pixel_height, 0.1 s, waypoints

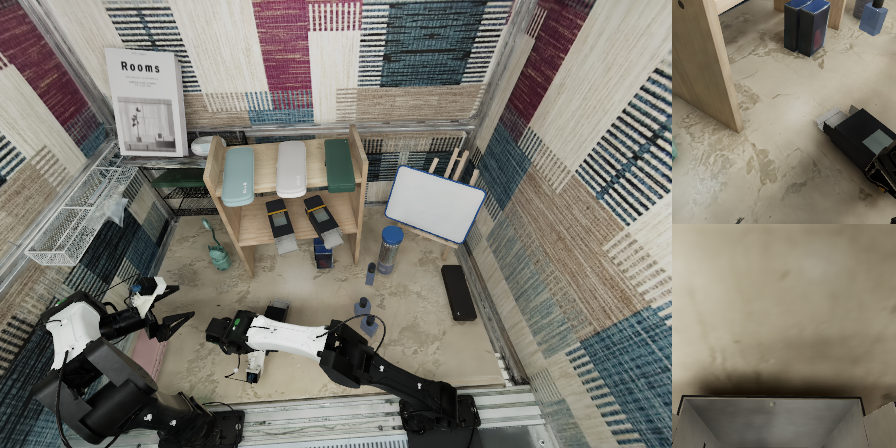R -205 876 297, 8 91 40, -99 1 15, 61. L -403 692 317, 68 42 60, 66 0 -75, 92. Camera 900, 0 77 64, 100 0 0

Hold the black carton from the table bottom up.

R272329067500491499497 L181302209500500500500
